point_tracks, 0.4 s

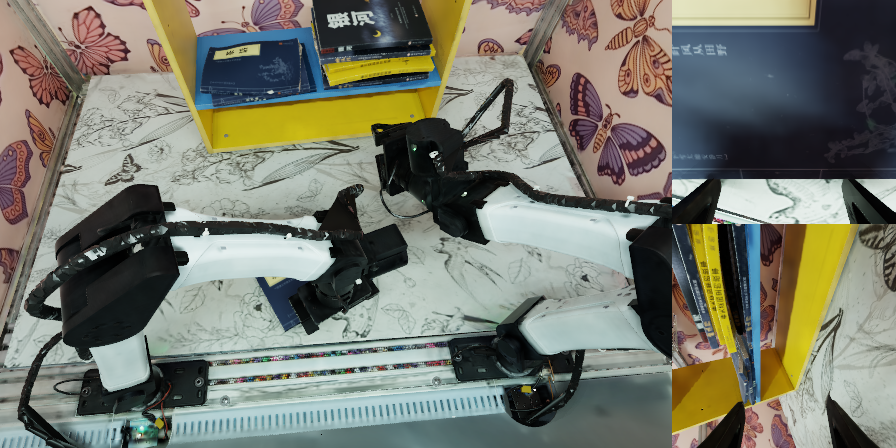R 76 -142 716, -39 -54 75, 17 76 63, 58. L -4 145 713, -2 47 88, 85 -45 26, 89. Camera 710, 0 -49 -87
0: (415.9, 173.6, 0.626)
1: (376.8, 123.1, 0.691)
2: (381.4, 162.4, 0.741)
10: (334.8, 283.1, 0.607)
11: (359.7, 291.6, 0.727)
12: (306.6, 322.7, 0.698)

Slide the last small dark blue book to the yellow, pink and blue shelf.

0: (415.9, 173.6, 0.626)
1: (376.8, 123.2, 0.691)
2: (381.4, 162.4, 0.741)
10: (312.4, 248.1, 0.635)
11: (340.4, 262.6, 0.754)
12: (287.3, 289.1, 0.728)
